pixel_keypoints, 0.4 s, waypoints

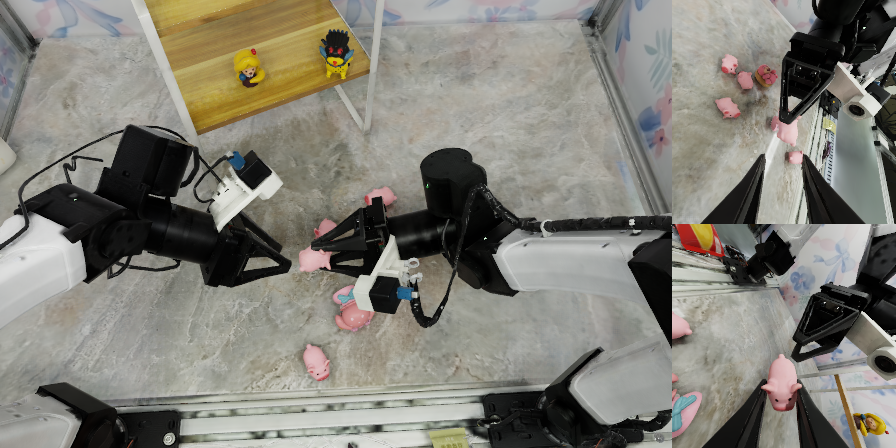R -14 39 626, -96 22 16, -27 -79 -54, 28. L -76 41 605, 82 25 52, 37 46 -81, 41. Camera 701, 0 -45 -89

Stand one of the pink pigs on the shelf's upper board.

R580516500494563498485525502 L345509489446564486433522492
